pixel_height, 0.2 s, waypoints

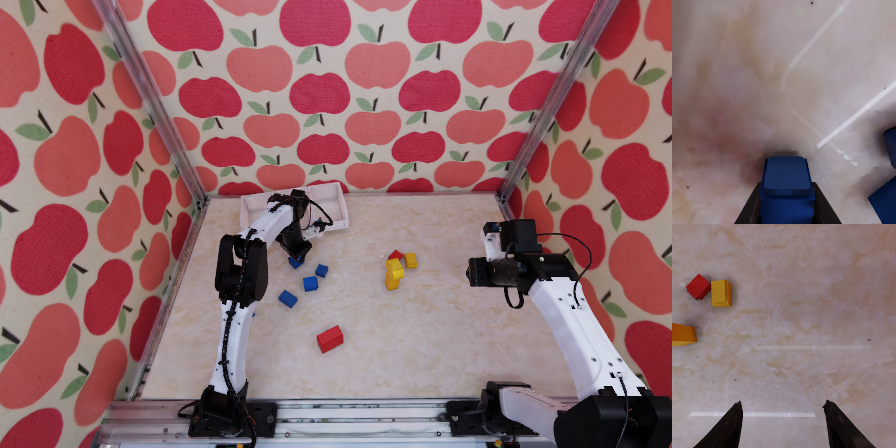R 349 697 414, 0 87 49, 100 1 -1, 59. L -143 853 577, 2 100 1, 66 -1 -75, 31. Camera 883, -2 77 64, 100 2 0

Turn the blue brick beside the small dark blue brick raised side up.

R482273186500500500501 L297254045500500500488
